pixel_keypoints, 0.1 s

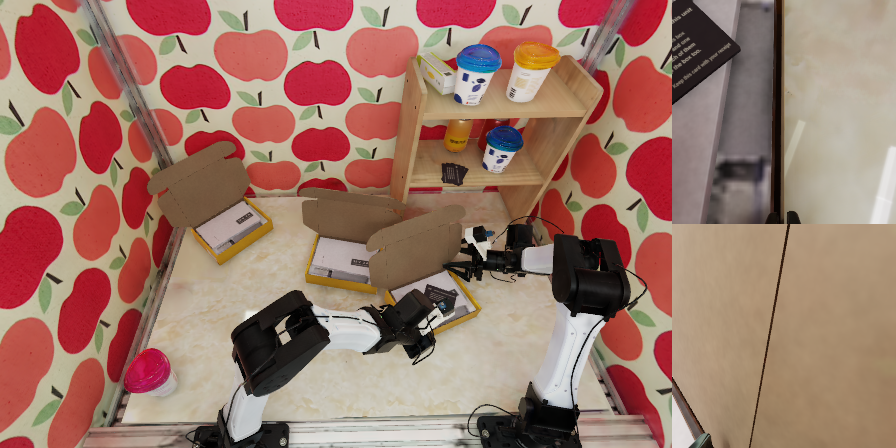R 316 90 989, -92 -7 38, 32 -70 64, 70. L 221 267 869, 62 26 74, 40 71 -59, 3. Camera 888, -1 -64 -77

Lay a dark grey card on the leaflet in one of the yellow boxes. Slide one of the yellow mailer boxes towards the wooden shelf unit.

R658551492608565488612524493 L568661503594669502591660497
